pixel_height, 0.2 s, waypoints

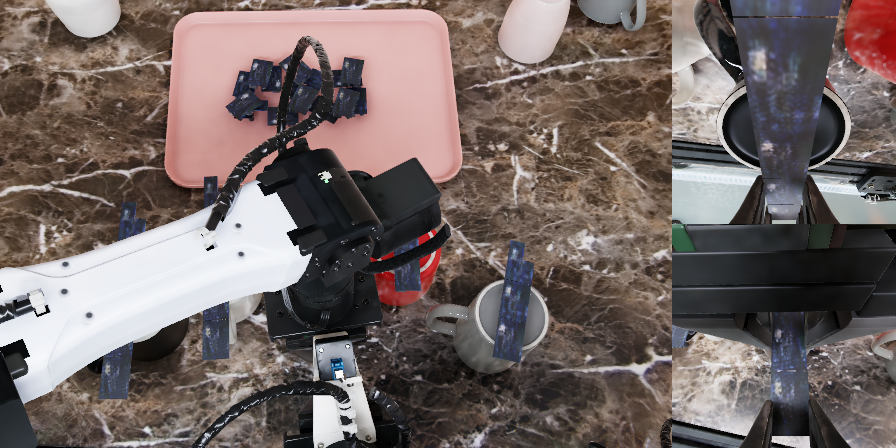R 10 672 94, -12 69 71, 99 1 15, 26. L 1 670 152, 3 98 -17, 99 0 16, 25. Camera 787, 2 93 38, 100 -2 0

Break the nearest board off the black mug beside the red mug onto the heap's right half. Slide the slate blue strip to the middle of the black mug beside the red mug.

R337393131529504508474 L324333125500500500475
